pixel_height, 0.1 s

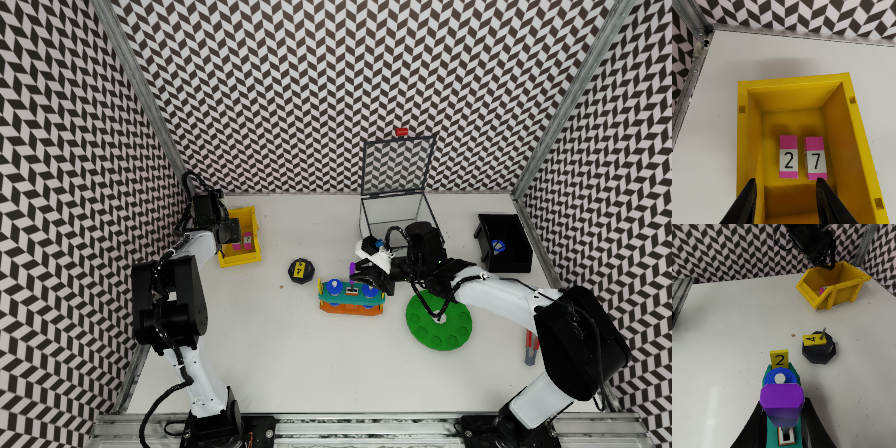R 41 706 427, -90 40 17, 18 -1 98, 21. L -324 777 617, -9 72 68, 99 0 13, 42. Camera 886, -1 77 63, 100 1 0

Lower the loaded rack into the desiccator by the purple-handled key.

R356270209499491502483 L228230109500500500499
